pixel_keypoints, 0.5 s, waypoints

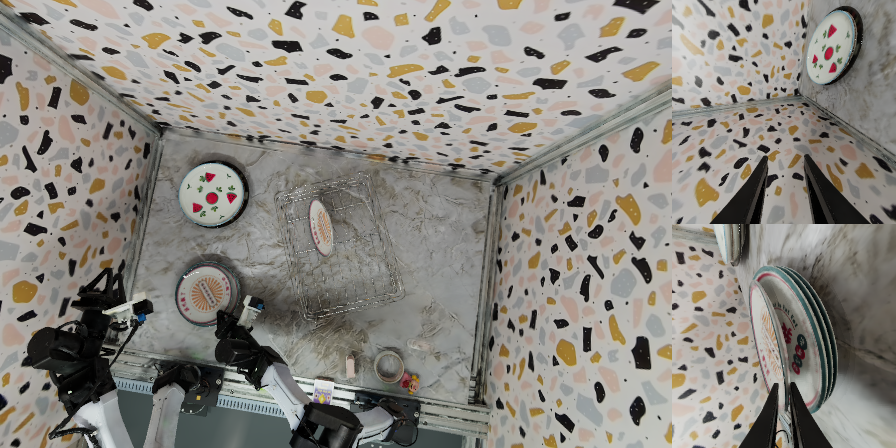R -343 272 1030, -65 -46 60, 40 46 79, 11. L -532 124 813, 4 -87 48, 0 48 88, 36. Camera 1119, 0 -12 -99

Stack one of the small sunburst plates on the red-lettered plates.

R410673519391633527394636519 L259654500286585504270570496
